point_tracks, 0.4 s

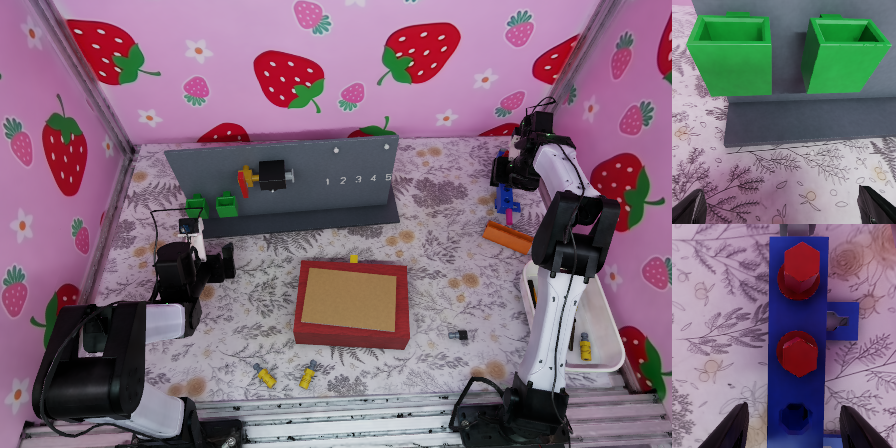R 439 -110 1066, 7 16 98, 98 15 -9, 60. L -286 57 928, 0 -44 90, 100 -4 -2, 93. Camera 874, 1 -55 -84
0: (523.2, 167.8, 0.948)
1: (489.7, 179.4, 1.070)
2: (521.4, 183.9, 1.063)
10: (192.2, 279.1, 0.820)
11: (233.9, 248.4, 0.927)
12: (184.0, 250.2, 0.929)

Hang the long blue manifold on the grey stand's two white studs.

0: (522.4, 168.5, 0.957)
1: (489.3, 179.2, 1.079)
2: (520.6, 183.9, 1.071)
